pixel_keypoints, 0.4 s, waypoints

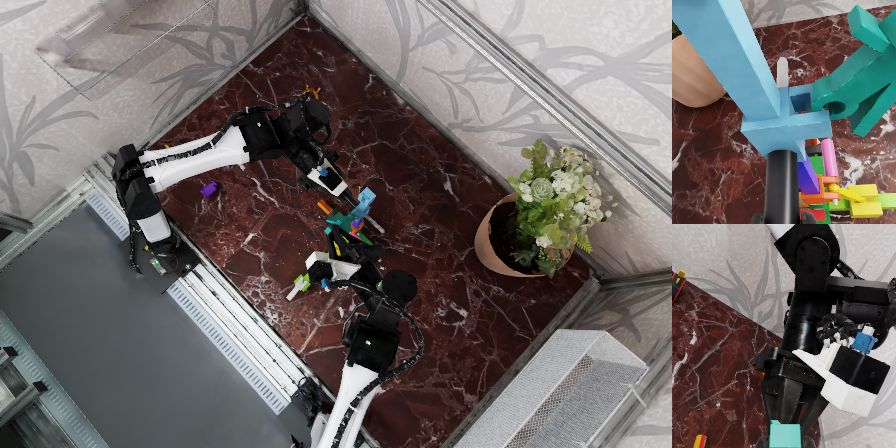R -3 18 831, -53 -77 37, 57 -64 -52, 12. L 16 -65 952, 68 64 36, -69 72 2, 15. Camera 1166, 0 -21 -98

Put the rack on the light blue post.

R535589507497517502502508510 L468397501504460500511451501
